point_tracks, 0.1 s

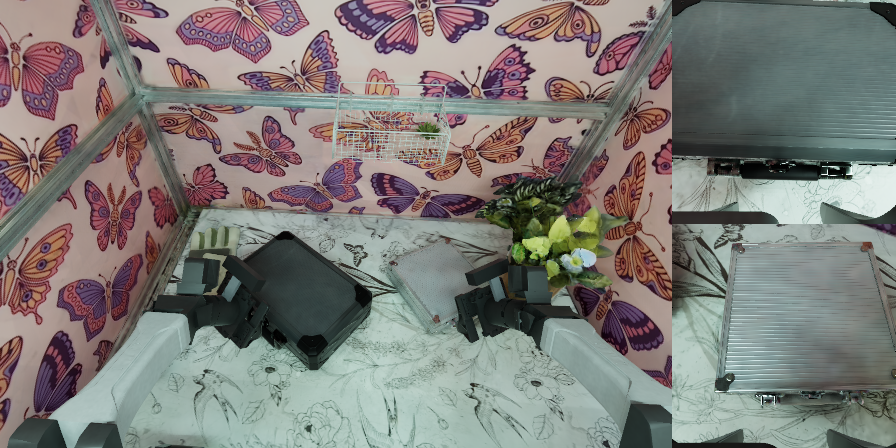R 317 229 814, -29 10 95, 90 -31 30, 73. L -199 225 782, 41 19 89, 75 48 -45, 72. Camera 822, 2 -69 -72
0: (513.3, 333.6, 0.699)
1: (457.4, 331.3, 0.800)
2: (489.2, 315.5, 0.828)
10: (206.2, 329.8, 0.675)
11: (259.7, 338.6, 0.761)
12: (233.0, 313.2, 0.803)

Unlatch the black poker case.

0: (511.6, 337.2, 0.704)
1: (456.0, 336.5, 0.802)
2: (486.9, 320.3, 0.832)
10: (207.0, 332.5, 0.678)
11: (260.4, 342.4, 0.763)
12: (234.1, 317.0, 0.806)
